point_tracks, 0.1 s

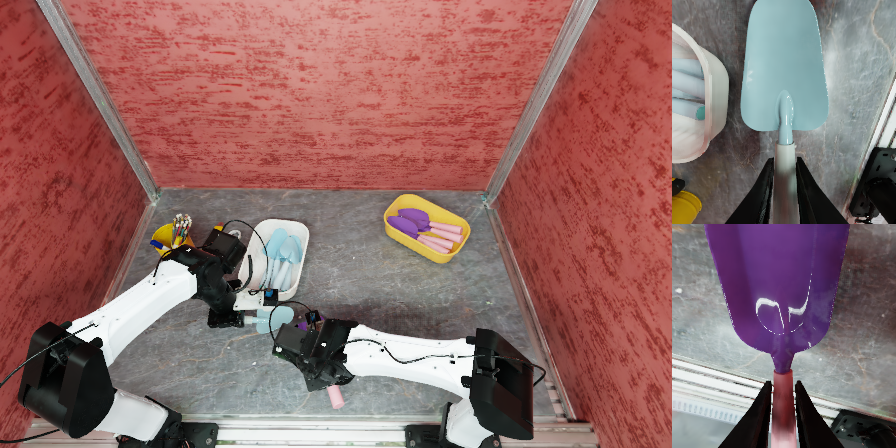R -19 320 772, -4 49 87, 94 -28 20, 20. L -224 221 831, 16 62 77, 9 76 -64, 21. Camera 892, 1 -63 -78
0: (328.7, 363.7, 0.667)
1: (318.5, 375.3, 0.768)
2: (336.0, 368.5, 0.776)
10: (218.4, 294.8, 0.739)
11: (239.0, 327.3, 0.818)
12: (240.5, 311.0, 0.844)

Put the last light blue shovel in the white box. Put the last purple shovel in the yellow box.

0: (329.2, 361.8, 0.659)
1: (321.9, 372.0, 0.761)
2: (330.7, 368.6, 0.765)
10: (218.0, 294.6, 0.736)
11: (239.2, 322.6, 0.822)
12: (239.9, 314.5, 0.835)
